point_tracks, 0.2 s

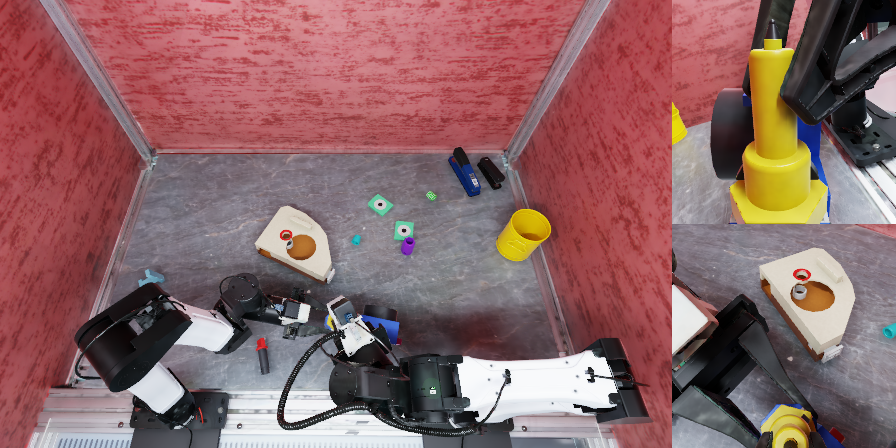R 8 185 705, -43 -39 82, 85 -47 23, 13. L -8 199 774, 98 17 -8, -19 93 -30, 36. Camera 924, -1 -52 -85
0: (373.4, 369.0, 0.607)
1: (332.6, 328.7, 0.701)
2: (347.8, 319.2, 0.709)
10: (275.1, 310.3, 0.784)
11: (329.5, 335.4, 0.766)
12: (334.7, 307.7, 0.783)

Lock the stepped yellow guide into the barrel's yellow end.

0: (373.2, 369.0, 0.605)
1: (335.6, 326.5, 0.701)
2: (344.8, 320.8, 0.705)
10: (274.8, 310.5, 0.785)
11: (330.9, 326.7, 0.772)
12: (332.8, 316.7, 0.779)
